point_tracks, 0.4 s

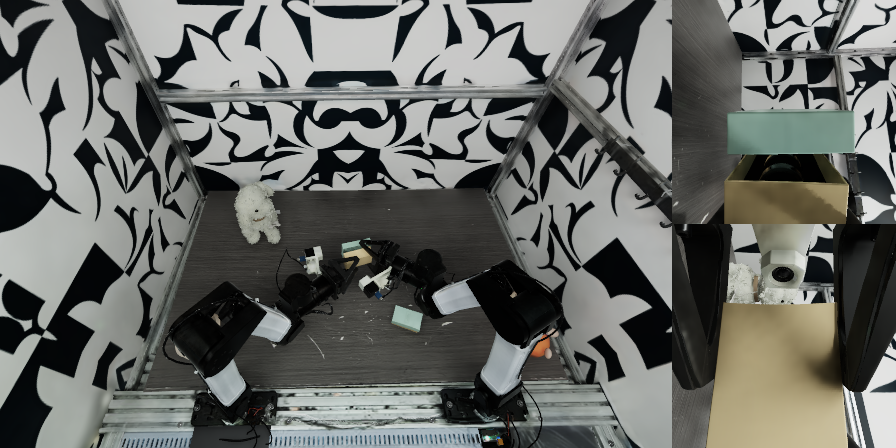R 76 69 857, -85 -42 30, 1 -59 -80, 50. L 48 111 828, 78 -49 39, 2 -59 -80, 46. Camera 886, 0 -63 -78
0: (403.2, 268.9, 0.820)
1: (362.5, 255.2, 0.885)
2: (364.6, 241.8, 0.828)
10: (317.9, 291.2, 0.782)
11: (354.6, 259.3, 0.802)
12: (352.9, 271.2, 0.855)

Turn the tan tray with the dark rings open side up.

0: (416.0, 264.6, 0.834)
1: (375.4, 254.0, 0.904)
2: (377.4, 238.7, 0.855)
10: (303.4, 296.6, 0.776)
11: (342.8, 267.2, 0.795)
12: (340.4, 277.1, 0.848)
